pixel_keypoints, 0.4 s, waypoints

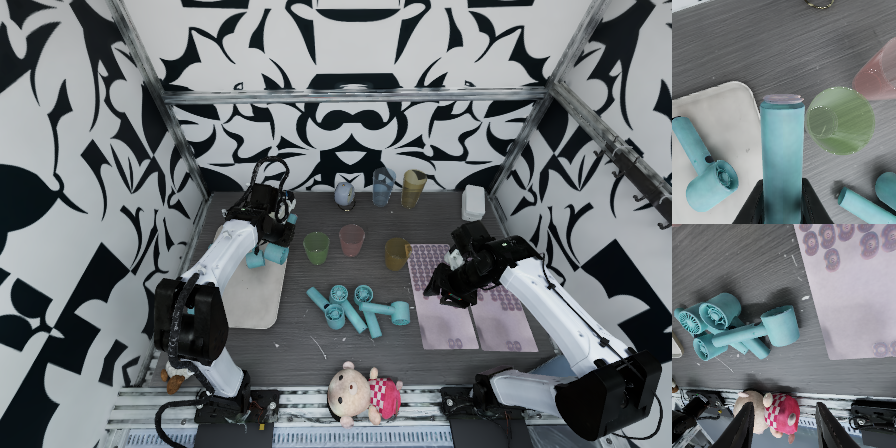R 250 181 763, -36 52 78, 88 46 10, 41. L -150 31 896, 20 16 97, 93 28 -23, 22. Camera 887, 0 -62 -78

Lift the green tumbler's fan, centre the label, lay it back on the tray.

R652598520611609535633635512 L430488576444518559434516551
